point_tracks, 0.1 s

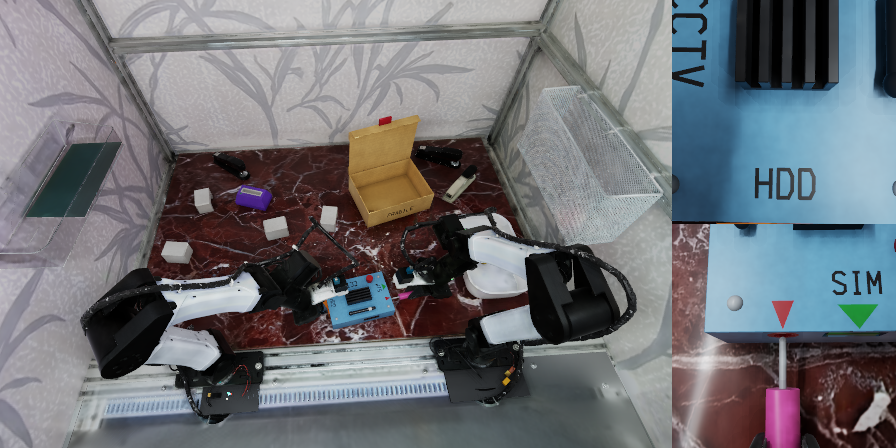R 194 177 893, -55 58 60, -23 -79 56, 14. L -37 210 881, 49 38 78, 25 80 -54, 21. Camera 872, -2 -57 -82
0: (446.1, 269.3, 0.822)
1: (413.9, 299.1, 0.883)
2: (409.1, 287.0, 0.903)
10: (293.9, 296.6, 0.787)
11: (323.4, 314.6, 0.870)
12: (319.7, 299.4, 0.892)

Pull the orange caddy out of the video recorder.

0: (443.6, 269.9, 0.820)
1: (410.6, 297.1, 0.886)
2: (407.8, 290.0, 0.898)
10: (293.7, 296.6, 0.787)
11: (322.3, 310.6, 0.875)
12: (320.5, 303.2, 0.886)
